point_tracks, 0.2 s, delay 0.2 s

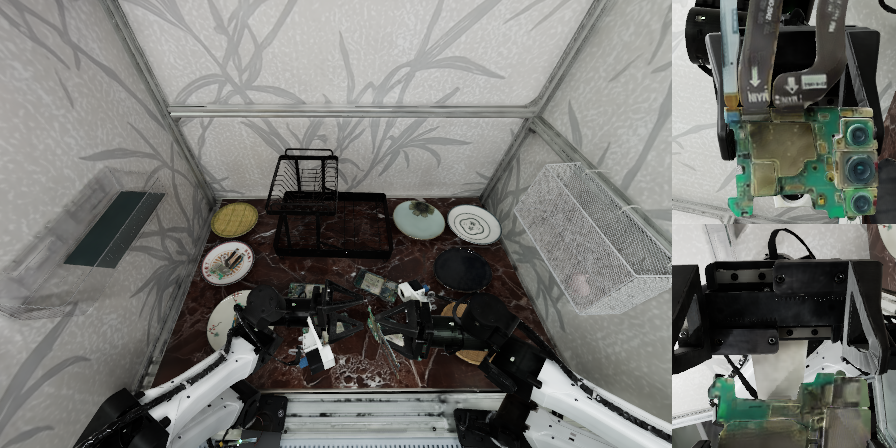R 90 206 516, -99 -1 14, 8 79 61, 60. L 42 185 537, 99 -1 -11, 7 78 62, 94. Camera 795, 0 -64 -77
0: (445.3, 332.0, 0.498)
1: (382.2, 316.4, 0.491)
2: (381.1, 338.2, 0.540)
10: (299.5, 312.2, 0.550)
11: (357.1, 328.5, 0.572)
12: (355.8, 297.1, 0.501)

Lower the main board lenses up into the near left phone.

0: (445.3, 332.0, 0.498)
1: (382.1, 317.4, 0.493)
2: (381.2, 337.4, 0.538)
10: (294.7, 314.8, 0.551)
11: (352.0, 332.6, 0.573)
12: (350.5, 300.9, 0.503)
